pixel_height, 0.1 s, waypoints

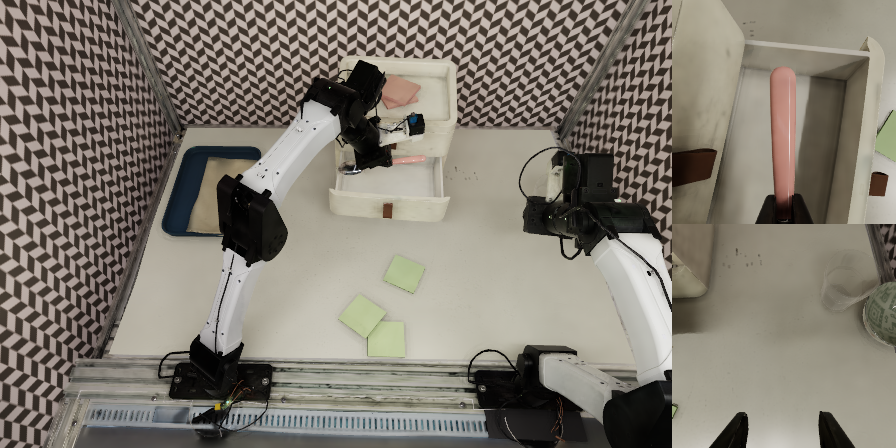R 380 653 463, 10 78 61, 99 -1 -15, 44. L 94 650 610, 51 84 19, 10 16 -98, 10. Camera 859, -2 82 57, 100 2 0

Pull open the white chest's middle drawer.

R542213209499498501501 L390166200496507500490
